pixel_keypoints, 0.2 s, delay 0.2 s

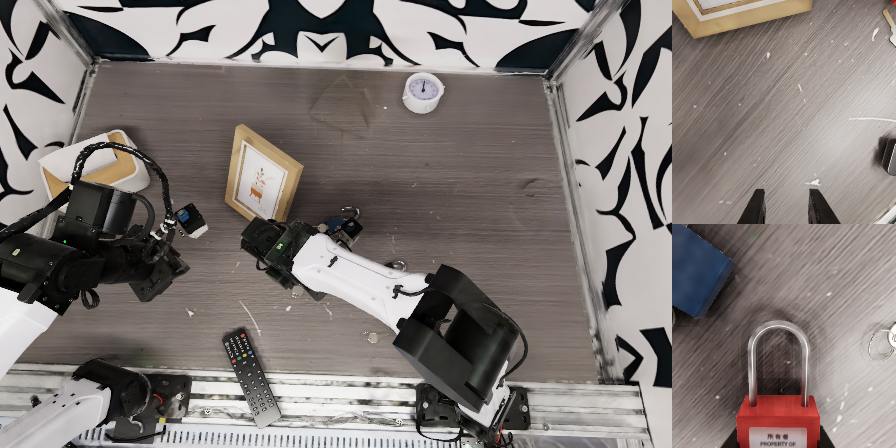R -32 91 764, 15 15 98, 69 69 -21, 38. L -268 66 651, 24 10 96, 64 73 -24, 27. Camera 777, 1 -34 -94

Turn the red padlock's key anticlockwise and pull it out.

R472570509483568502489580512 L288557500351576499334541501
